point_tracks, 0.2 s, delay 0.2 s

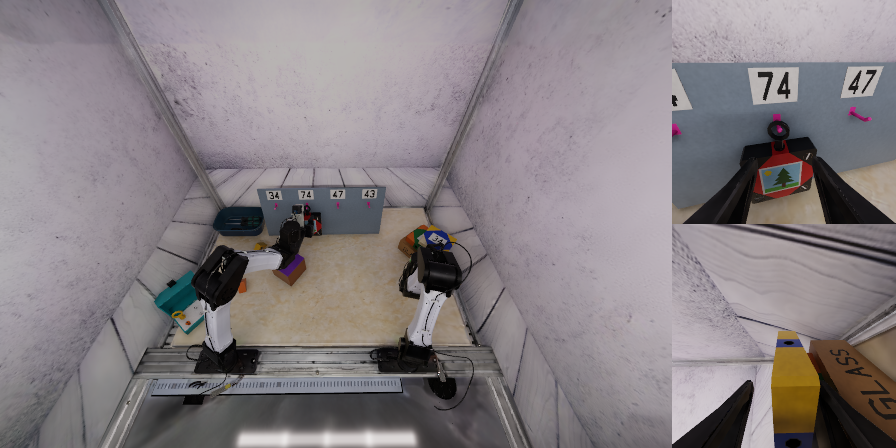R 431 112 931, 78 -46 43, -2 66 75, 63. L -135 -29 959, 16 -64 75, 99 10 -13, 55. Camera 893, 0 -66 -75
0: (420.3, 265.9, 0.880)
1: (441.5, 244.7, 0.900)
2: (434.3, 256.0, 0.962)
10: (296.8, 236.1, 0.869)
11: (313.3, 218.1, 0.954)
12: (296.7, 216.5, 0.964)

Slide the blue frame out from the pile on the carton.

0: (420.2, 266.5, 0.882)
1: (438.4, 250.1, 0.927)
2: (436.7, 252.9, 0.942)
10: (296.8, 236.1, 0.868)
11: (313.3, 218.1, 0.953)
12: (296.7, 216.5, 0.963)
